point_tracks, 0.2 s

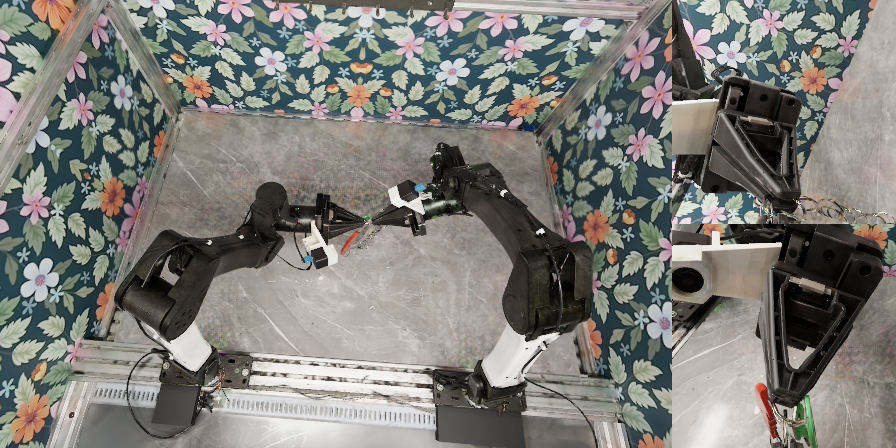R 93 -8 750, -94 28 19, -19 -90 39, 1. L 45 -4 742, 100 6 0, -4 64 77, 3. Camera 884, 0 -41 -91
0: (434.7, 203.9, 0.727)
1: (380.3, 224.6, 0.746)
2: (378.0, 215.9, 0.754)
10: (300.8, 218.8, 0.742)
11: (356.7, 225.3, 0.751)
12: (357.6, 218.4, 0.734)

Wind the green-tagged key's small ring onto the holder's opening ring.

0: (433.6, 202.3, 0.721)
1: (381.7, 228.8, 0.748)
2: (378.7, 220.7, 0.756)
10: (303.1, 213.4, 0.749)
11: (357.1, 228.7, 0.751)
12: (358.5, 222.8, 0.735)
